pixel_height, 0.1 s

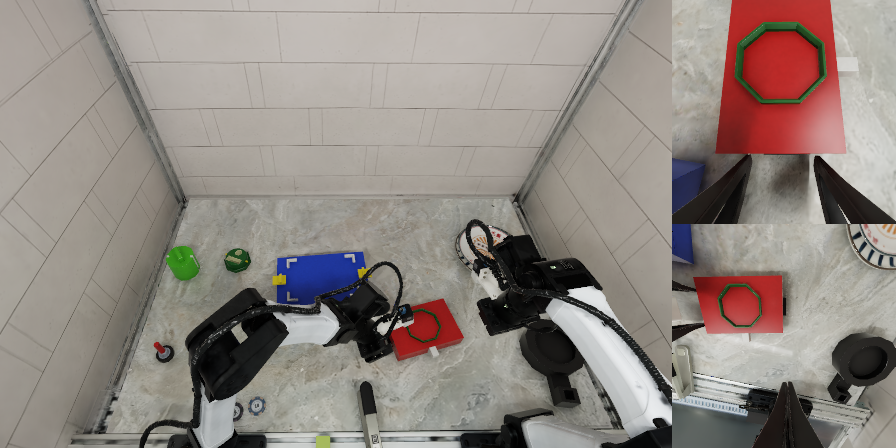R 333 713 338, -4 98 17, 96 0 27, 0. L 125 859 364, 56 81 16, 26 1 -97, 65. Camera 886, 1 76 65, 100 -1 0

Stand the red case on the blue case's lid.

R491322173500500500500 L385339017499498502501
